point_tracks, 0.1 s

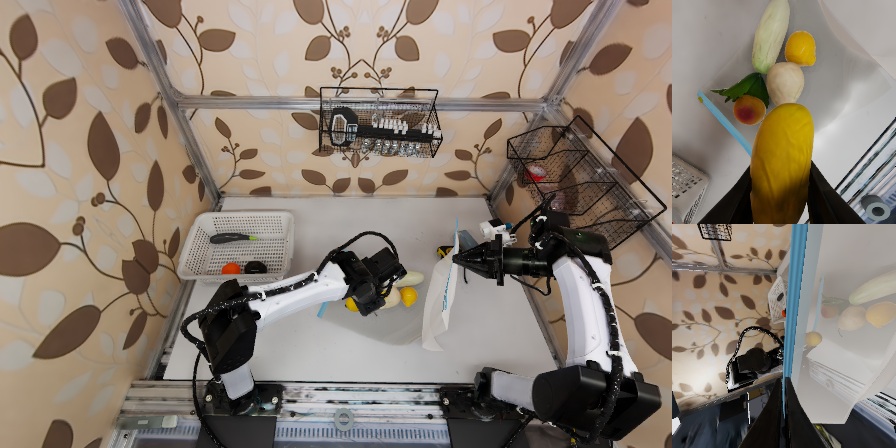R 278 79 664, -86 2 52, 38 70 61, 3. L 85 199 792, 20 40 89, 47 76 -45, 42. Camera 889, 0 -63 -78
0: (521.4, 261.3, 0.602)
1: (458.0, 255.6, 0.657)
2: (459.3, 262.0, 0.671)
10: (362.1, 288.7, 0.685)
11: (373.6, 308.1, 0.778)
12: (361.7, 287.9, 0.806)

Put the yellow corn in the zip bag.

0: (521.3, 261.4, 0.602)
1: (458.1, 256.1, 0.658)
2: (459.2, 261.6, 0.670)
10: (377.9, 294.0, 0.692)
11: (386.7, 311.9, 0.786)
12: (375.6, 292.6, 0.812)
